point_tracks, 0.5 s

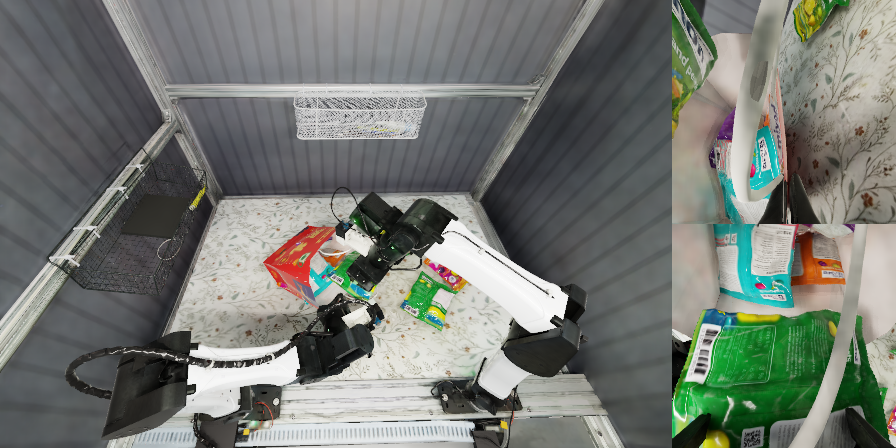R 71 113 608, -27 48 84, 62 -58 53, 79. L 12 203 676, 13 -48 87, 38 83 40, 2. Camera 797, 0 -63 -78
0: (386.3, 251.2, 0.508)
1: (353.1, 284.2, 0.582)
2: (375.8, 257.0, 0.634)
10: (334.5, 336.9, 0.572)
11: (341.9, 301.2, 0.680)
12: (338.9, 295.5, 0.671)

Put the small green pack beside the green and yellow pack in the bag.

0: (361.0, 244.1, 0.566)
1: (334.2, 273.9, 0.643)
2: (355.3, 250.8, 0.692)
10: (334.5, 336.9, 0.571)
11: (341.8, 300.9, 0.680)
12: (339.1, 295.7, 0.671)
